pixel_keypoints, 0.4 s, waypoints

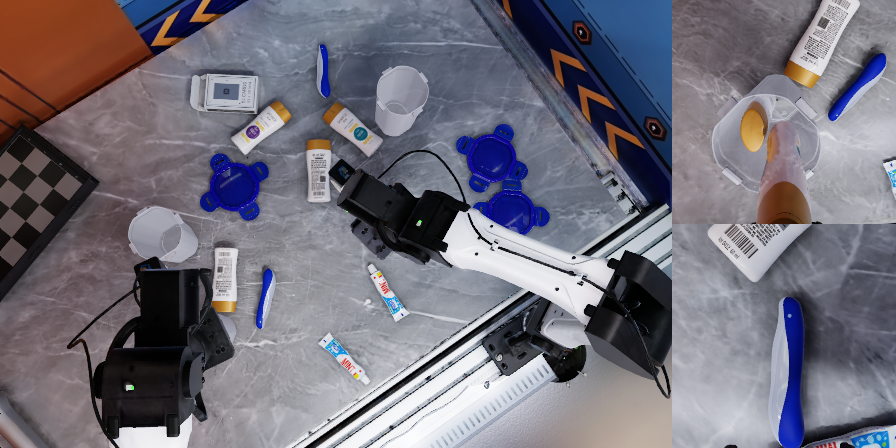R 62 -10 955, -21 -7 97, 68 -72 10, 42. L -185 152 784, -8 4 100, 90 -43 9, 21. Camera 1023, 0 -14 -99

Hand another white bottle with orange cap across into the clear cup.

R555504550523514544545478543 L345697579373660566360670570
